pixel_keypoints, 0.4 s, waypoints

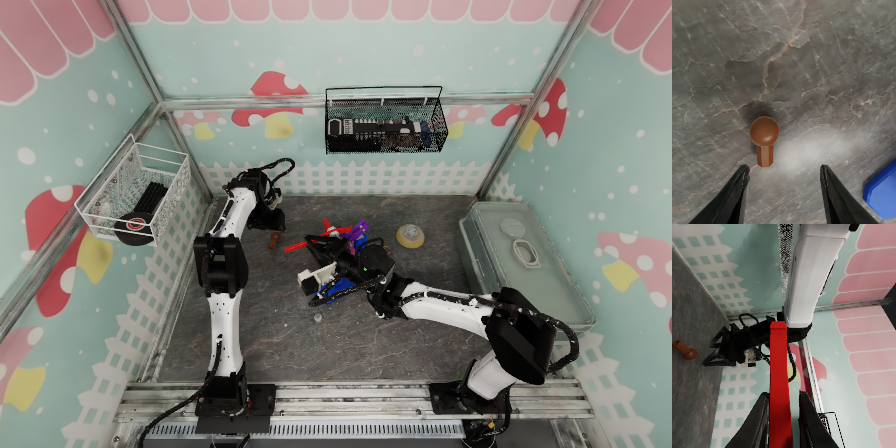R -64 46 719, -83 -47 30, 10 -65 -75, 21. L -213 14 1004, 19 45 87, 96 11 -27, 54. Camera 883, 0 -63 -78

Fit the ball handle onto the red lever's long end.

R518562505476536507477518499 L425483521446512522425504518
